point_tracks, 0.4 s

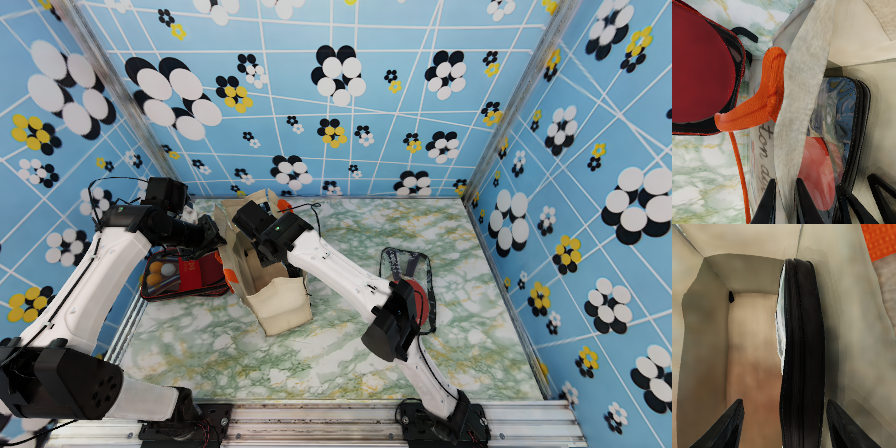R -151 66 724, -17 13 98, 92 -34 20, 60. L -299 51 698, 28 23 93, 78 -62 -8, 13. Camera 798, 0 -64 -77
0: (277.7, 246.8, 0.607)
1: (265.3, 254.2, 0.716)
2: (293.8, 243.4, 0.732)
10: (183.0, 234.5, 0.586)
11: (225.3, 239.6, 0.697)
12: (215.7, 247.4, 0.700)

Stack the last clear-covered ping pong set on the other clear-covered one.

0: (286.0, 254.0, 0.644)
1: (270.7, 256.9, 0.752)
2: (298.1, 247.9, 0.770)
10: (183.0, 234.4, 0.587)
11: (224.5, 240.1, 0.697)
12: (216.5, 246.6, 0.700)
